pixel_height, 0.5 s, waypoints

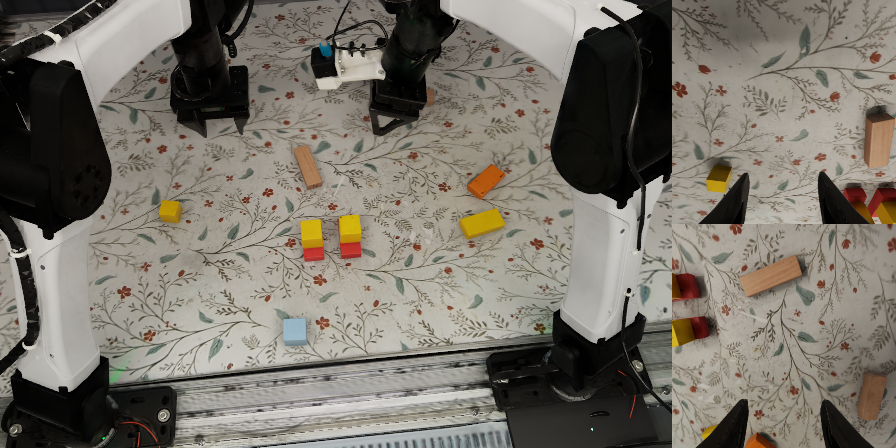R 65 585 487, -23 97 -1, 3 2 100, 51. L -167 614 484, 0 100 0, 100 0 10, 51. Camera 708, 0 88 47, 100 0 0

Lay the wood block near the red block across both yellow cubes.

R431071071500508512499 L285134086500480501499
